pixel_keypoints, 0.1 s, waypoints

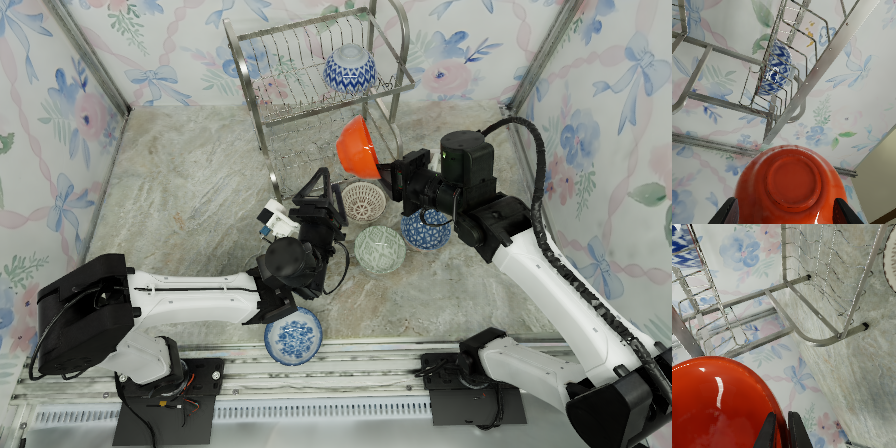R 79 -96 688, -65 -35 68, 14 82 56, 8. L -14 -72 658, 19 -91 36, -34 -41 -85, 53. Camera 836, 1 -48 -88

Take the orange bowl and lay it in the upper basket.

R598450502543415505544429499 L479527501485413497501447504
